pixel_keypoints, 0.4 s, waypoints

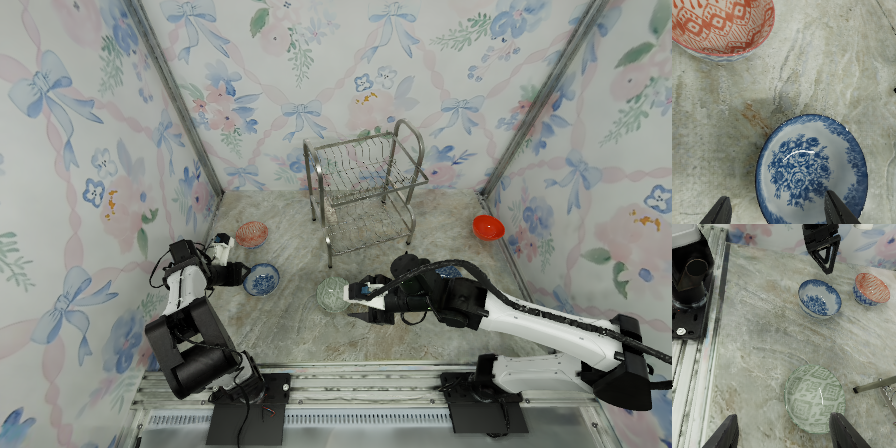R 42 185 661, -80 22 56, 4 -91 42, 55. L -297 144 862, 32 4 95, 95 -5 -32, 56. Camera 877, 1 -63 -78

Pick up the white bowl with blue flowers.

R562617507520651519520597520 L376578499415570500394570499
